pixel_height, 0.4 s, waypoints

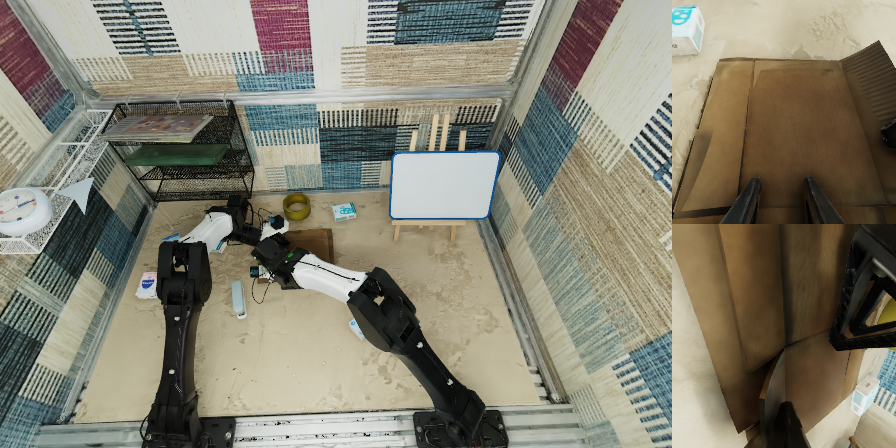R -141 864 521, -2 81 59, -3 -59 81, 0. L -182 876 603, 82 57 3, 4 0 -100, 28. Camera 901, -2 79 62, 100 3 0

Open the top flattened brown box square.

R296268036500499500500 L285247027499500501500
